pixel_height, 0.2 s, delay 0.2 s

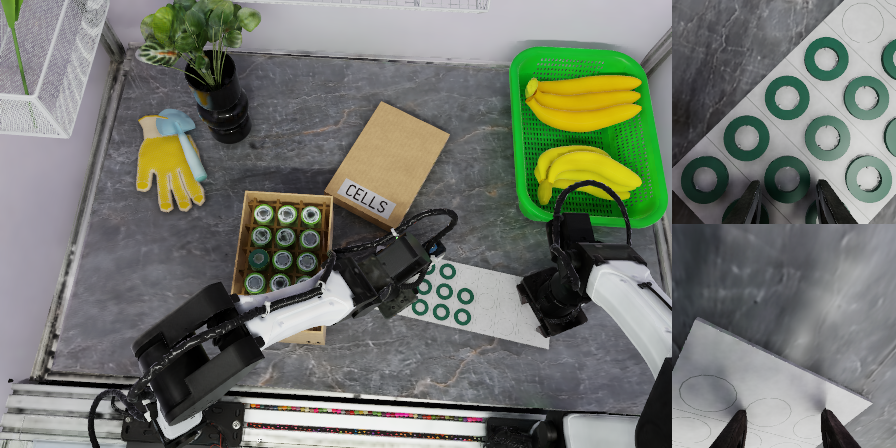R 359 883 150, -1 99 -10, 35 -9 -93, 50. L 118 879 207, 41 88 24, 52 -1 -86, 37. Camera 901, 0 94 34, 100 0 0

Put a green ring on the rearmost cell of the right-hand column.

R534314016500500500499 L401282018500500500501
